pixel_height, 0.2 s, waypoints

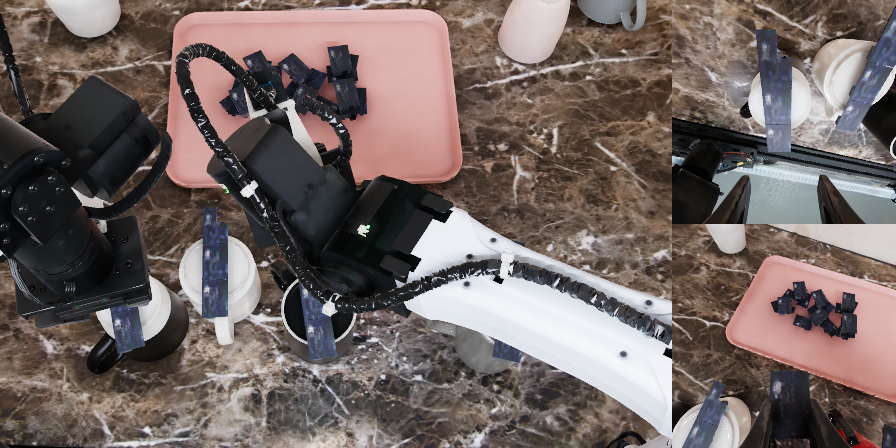R -41 607 305, -24 69 68, 93 -4 37, 26. L -192 604 168, 3 100 -7, 97 -1 26, 47. Camera 787, 2 93 38, 100 -2 0

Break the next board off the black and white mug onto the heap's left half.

R256106167497482502474 L105301191503499503501
